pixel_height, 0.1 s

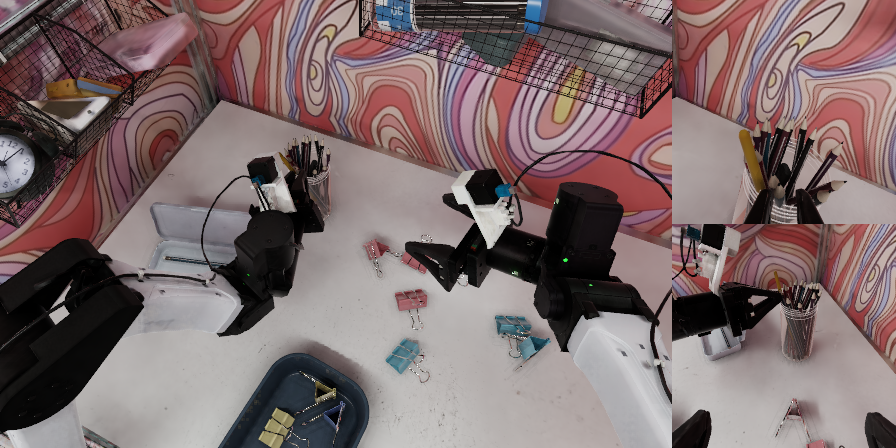R 136 507 313, -76 32 57, 61 2 79, 93. L -65 556 430, 13 8 99, 95 -28 -10, 13. Camera 722, 0 85 53, 100 0 0

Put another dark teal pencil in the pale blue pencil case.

R435224215500500500501 L298176164499499501501
